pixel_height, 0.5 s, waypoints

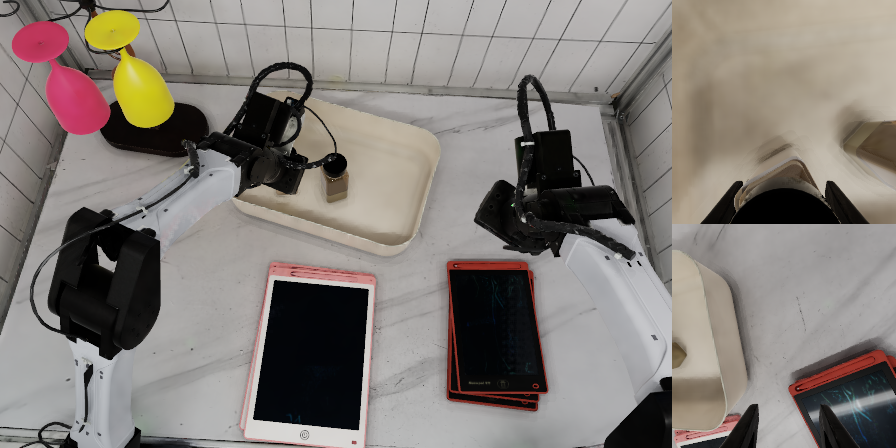R 258 723 350, -5 91 40, 84 26 -47, 40. L -83 805 493, 20 86 47, 91 1 -41, 53. Camera 877, 1 90 43, 100 -1 0

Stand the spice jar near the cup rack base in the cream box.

R496220154500500500501 L287162071505497497459
